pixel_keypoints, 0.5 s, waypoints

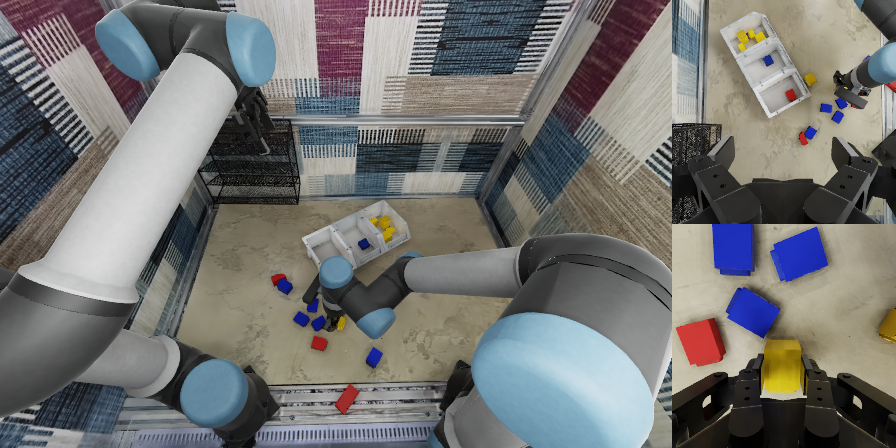R 3 288 857, 1 64 77, 48 -68 55, 30. L -152 -189 626, 28 60 75, 2 77 -63, 85. Camera 884, -1 -63 -77

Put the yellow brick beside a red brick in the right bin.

R528516555525554559525545541 L402294500
